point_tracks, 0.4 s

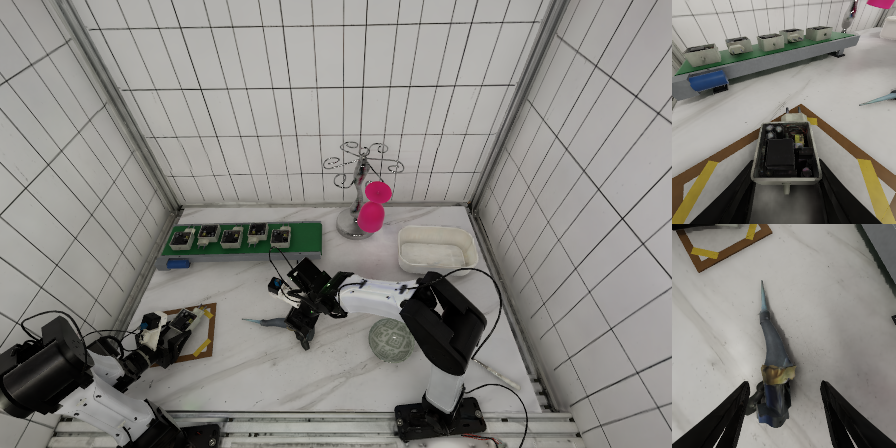R -106 240 846, -48 43 76, 37 -69 62, 73. L -441 296 875, 40 -37 84, 90 32 -29, 59. Camera 860, -2 -67 -74
0: (316.1, 302.1, 0.755)
1: (289.1, 328.2, 0.817)
2: (304.3, 298.5, 0.875)
10: (138.5, 361.5, 0.774)
11: (189.3, 336.0, 0.864)
12: (167.8, 324.0, 0.886)

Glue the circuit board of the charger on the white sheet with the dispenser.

0: (315.0, 302.7, 0.754)
1: (286.7, 328.5, 0.815)
2: (301.0, 298.6, 0.872)
10: (140.9, 363.9, 0.773)
11: (196.0, 340.3, 0.853)
12: (168.1, 323.6, 0.888)
